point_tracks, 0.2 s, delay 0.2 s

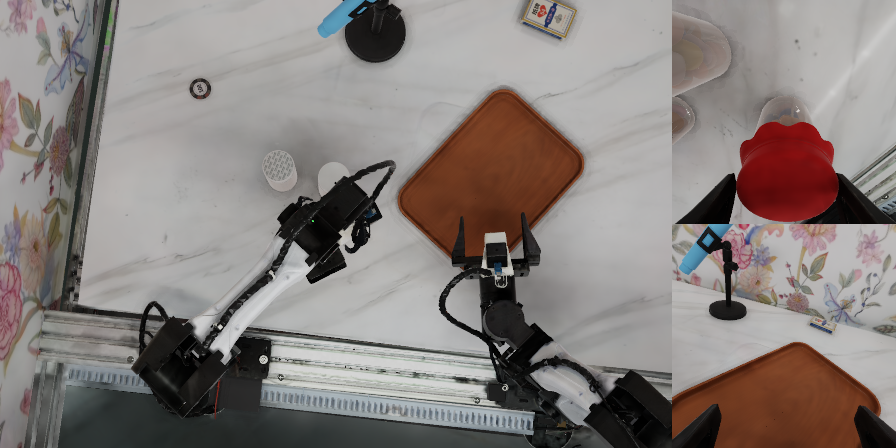R 259 -2 1207, -2 -97 22, 98 -7 -19, 93. L -36 35 1228, 0 9 100, 46 89 -8, 70. Camera 1333, 1 -9 -100
0: (498.0, 295.3, 1.180)
1: (458.0, 225.0, 1.217)
2: (528.1, 220.5, 1.196)
10: (312.0, 240.4, 1.109)
11: (326.5, 269.0, 1.225)
12: (302.2, 221.4, 1.232)

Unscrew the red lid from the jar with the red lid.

0: (498.0, 295.3, 1.180)
1: (458.1, 225.0, 1.217)
2: (528.2, 220.5, 1.196)
10: (319.4, 236.1, 1.079)
11: (331.5, 255.0, 1.195)
12: (315.7, 229.9, 1.201)
